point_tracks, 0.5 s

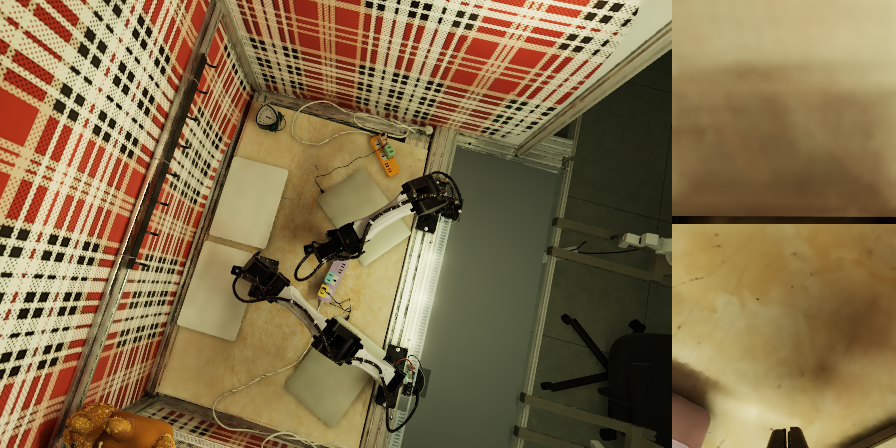R -11 74 1365, -24 9 97, -18 -98 5, 3. L -273 186 1380, -45 3 89, 27 -95 17, 93. Camera 1406, 0 -17 -98
0: (341.8, 243.9, 1.249)
1: (333.5, 248.6, 1.364)
2: (332.3, 242.0, 1.365)
10: (268.7, 280.1, 1.273)
11: (263.6, 261.3, 1.390)
12: (253.7, 292.3, 1.371)

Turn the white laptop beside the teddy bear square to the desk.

0: (361.7, 247.9, 1.239)
1: (355.0, 252.5, 1.356)
2: (352.8, 246.1, 1.357)
10: (265.4, 280.7, 1.274)
11: (258.8, 261.5, 1.389)
12: (248.9, 292.7, 1.369)
